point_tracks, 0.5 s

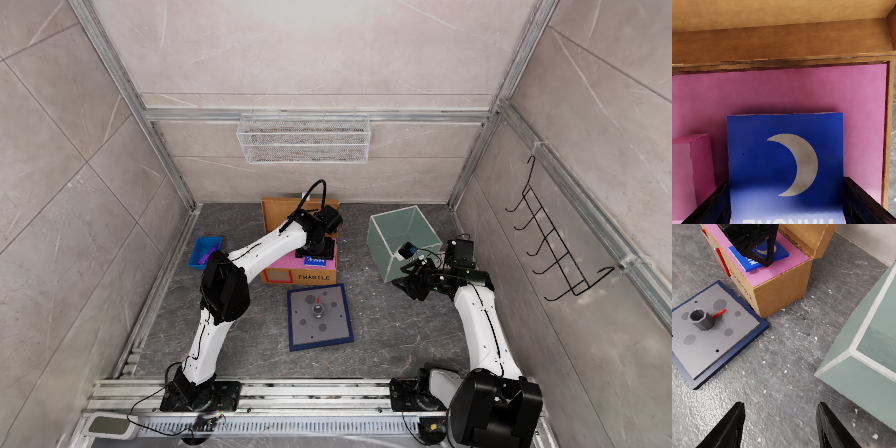R 186 150 798, -62 6 79, 61 -60 52, 50. L -67 99 934, -3 37 93, 100 7 0, 72. Camera 905, 1 -65 -76
0: (438.4, 280.4, 0.704)
1: (394.5, 284.9, 0.780)
2: (406.4, 268.0, 0.817)
10: (314.4, 242.7, 0.822)
11: (329.7, 254.6, 0.934)
12: (302.4, 252.6, 0.934)

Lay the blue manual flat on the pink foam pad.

0: (438.3, 280.5, 0.704)
1: (394.5, 285.0, 0.780)
2: (406.3, 268.2, 0.817)
10: (315.3, 242.9, 0.825)
11: (330.9, 251.8, 0.939)
12: (305.4, 250.7, 0.941)
